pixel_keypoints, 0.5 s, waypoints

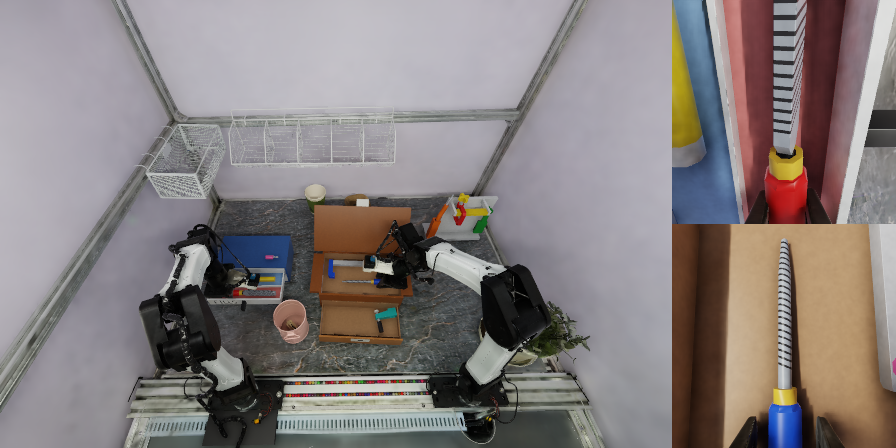R 144 186 894, -52 51 69, 6 -78 62, 34. L -333 213 858, 6 63 78, 1 78 -63, 19. Camera 888, -1 -63 -77

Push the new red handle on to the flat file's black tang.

R568563501543594504543576498 L379573501394605509395597494
